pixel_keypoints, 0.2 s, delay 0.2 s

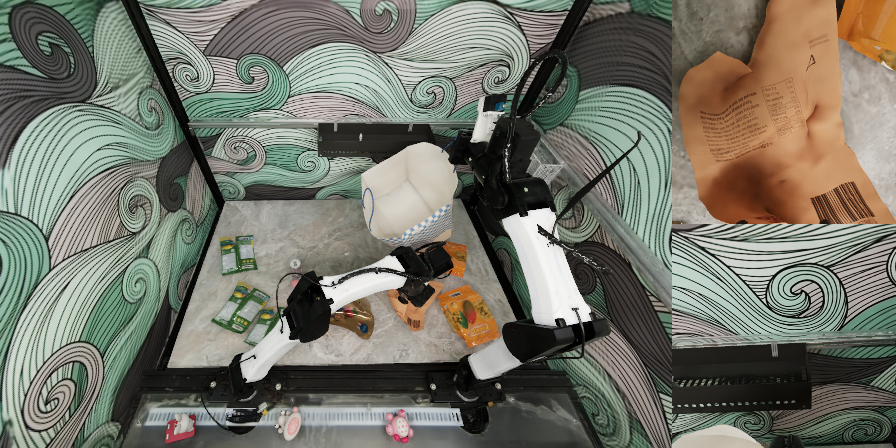R 305 -216 655, -2 -69 72, 100 2 6, 3. L 232 209 819, 25 46 85, 65 57 -50, 30. Camera 887, 0 -65 -76

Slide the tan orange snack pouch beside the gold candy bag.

R646405500622366500630367500 L571578561583603547571582554
